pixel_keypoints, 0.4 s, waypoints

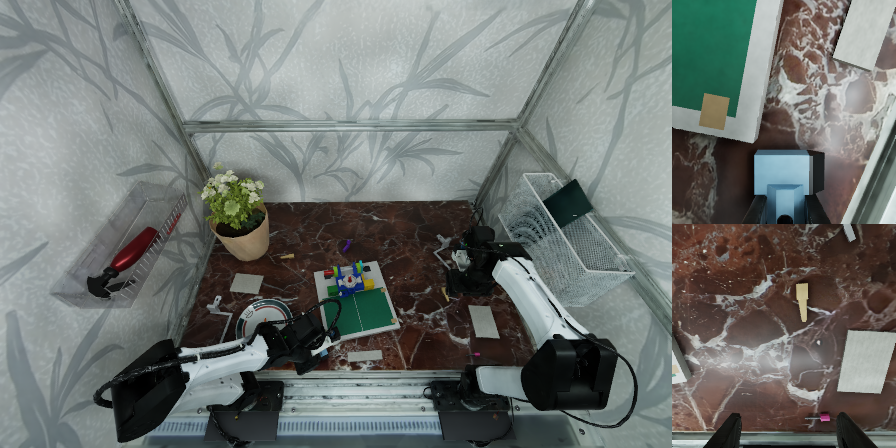R 361 198 809, 0 54 84, 100 0 -1, 59. L -60 390 828, 38 47 80, 39 70 -60, 21. Camera 902, -1 -64 -77

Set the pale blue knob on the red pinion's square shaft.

R609560495576583479590584500 L457649475489652475487642459
